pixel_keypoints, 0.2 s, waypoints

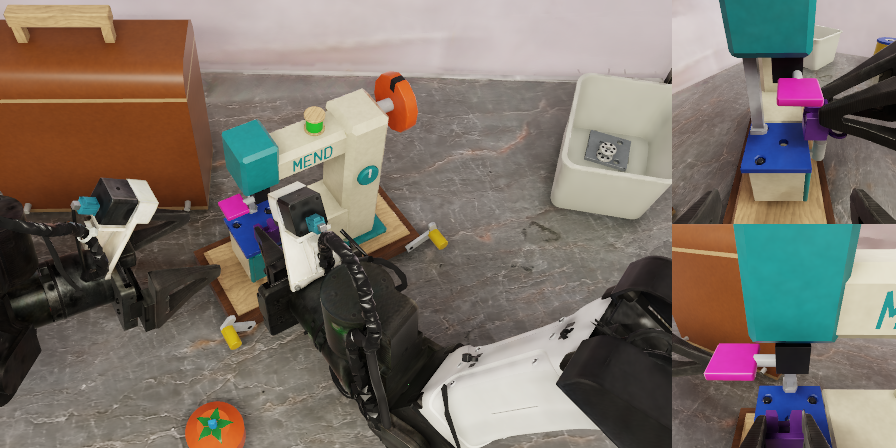R -64 11 657, -52 -62 59, 85 -40 34, 20. L -149 23 664, 84 -29 47, 51 71 -48, 71. Camera 681, 4 -59 -81

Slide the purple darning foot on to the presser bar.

R498640512425529516451510510 L236591498375586495337483499
